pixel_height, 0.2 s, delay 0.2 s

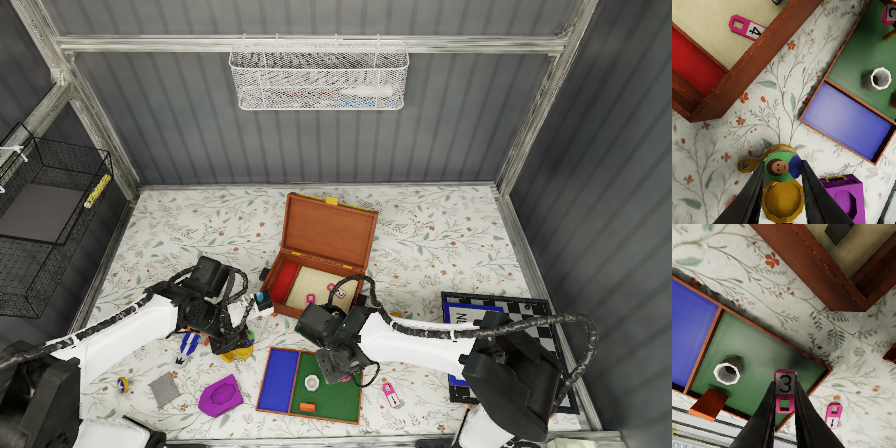R 8 836 296, -8 98 17, 91 0 41, 21. L -204 821 355, 37 92 12, 41 -5 -91, 38. Camera 882, 0 77 63, 100 0 0

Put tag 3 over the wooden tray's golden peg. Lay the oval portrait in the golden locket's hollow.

R342365049500500500479 L241339054505492498462
